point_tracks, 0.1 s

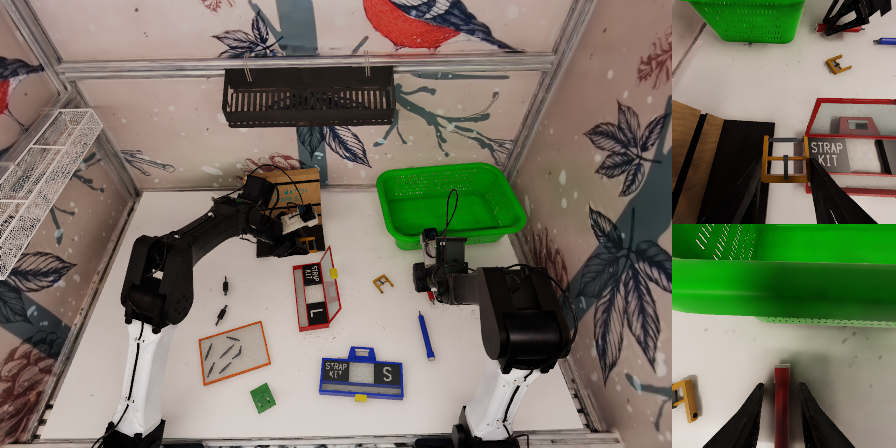R 229 124 1005, -11 -1 99, 99 -11 11, 33. L -85 52 997, 68 35 64, 19 77 -61, 46. Camera 876, -1 -63 -77
0: (441.3, 278.8, 0.886)
1: (414.0, 273.0, 1.002)
2: (433.6, 270.4, 1.008)
10: (266.0, 228.2, 0.919)
11: (304.8, 254.4, 0.976)
12: (301.4, 234.1, 1.017)

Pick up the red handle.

0: (441.3, 278.7, 0.886)
1: (414.2, 272.9, 1.002)
2: (433.3, 270.4, 1.008)
10: (267.1, 231.9, 0.932)
11: (304.7, 251.1, 1.000)
12: (303.8, 245.0, 1.012)
